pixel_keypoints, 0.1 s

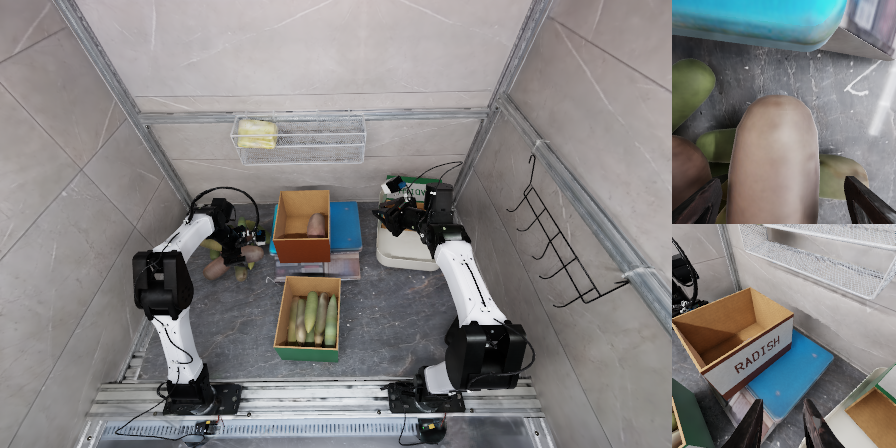R 126 -41 791, -67 -26 70, 69 -58 44, 30. L -328 103 988, 21 51 83, 18 82 -55, 90. Camera 913, -2 -63 -78

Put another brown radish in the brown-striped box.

R580494500537487498550471502 L396524529413568525413525528
